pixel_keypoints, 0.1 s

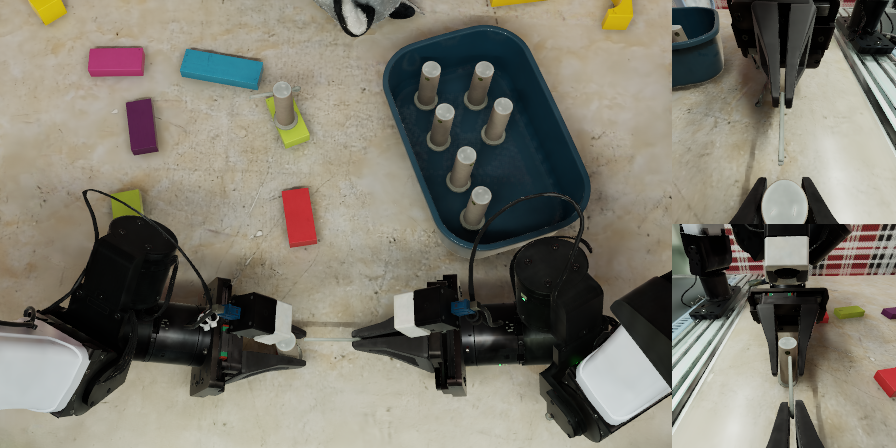R 30 109 805, -98 7 19, 1 -93 36, 3. L -43 120 830, 91 17 38, -3 93 -36, 23. Camera 853, 0 -36 -93

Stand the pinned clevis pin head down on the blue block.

R658668502529691503529662501 L335662500456700505456670495
